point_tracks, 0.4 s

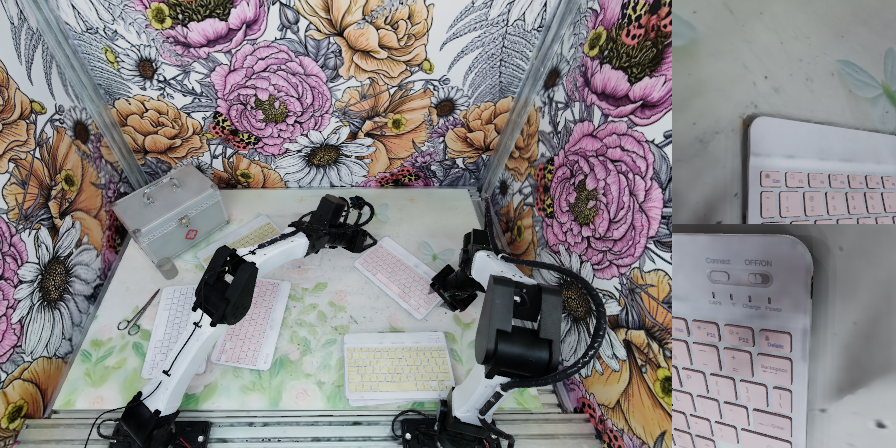R 265 190 932, -24 46 86, 64 74 -22, 39. L 93 47 1039, 77 14 62, 58 25 -78, 41. Camera 877, 0 -65 -76
0: (463.2, 282.5, 0.829)
1: (430.3, 288.5, 0.938)
2: (446.1, 306.2, 0.925)
10: (336.2, 235.0, 0.965)
11: (375.2, 243.1, 1.016)
12: (361.4, 237.2, 1.063)

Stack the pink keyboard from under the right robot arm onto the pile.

0: (461.2, 284.4, 0.845)
1: (428.9, 289.4, 0.955)
2: (445.0, 306.8, 0.943)
10: (337.2, 242.4, 0.983)
11: (375.0, 249.8, 1.036)
12: (361.3, 244.0, 1.083)
